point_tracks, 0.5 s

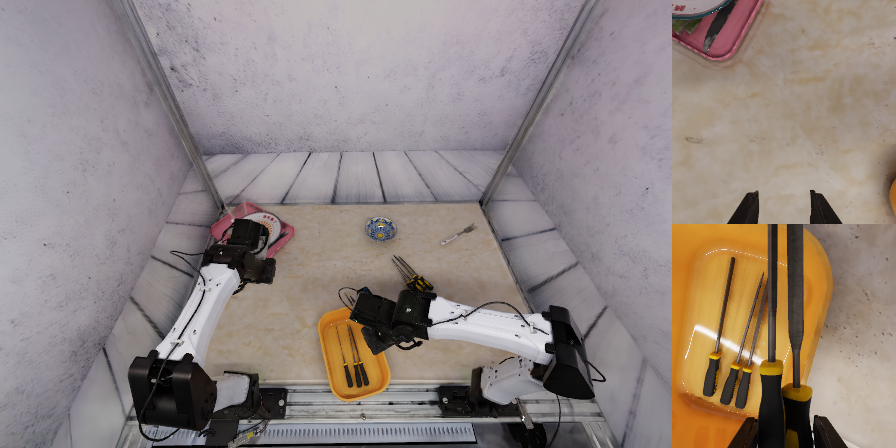R 108 294 738, -11 48 87, 88 -35 31, 29. L -206 143 810, 5 30 95, 99 8 -8, 28. Camera 888, -1 -66 -75
0: (390.1, 329.0, 0.634)
1: (369.3, 340.8, 0.730)
2: (385.0, 331.9, 0.745)
10: (249.7, 267.2, 0.695)
11: (272.4, 274.4, 0.808)
12: (256.0, 272.9, 0.812)

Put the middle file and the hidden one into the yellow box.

0: (366.5, 359.6, 0.607)
1: (354.4, 363.2, 0.710)
2: (361.5, 359.7, 0.715)
10: (249.7, 267.3, 0.695)
11: (272.5, 274.4, 0.808)
12: (255.9, 272.9, 0.812)
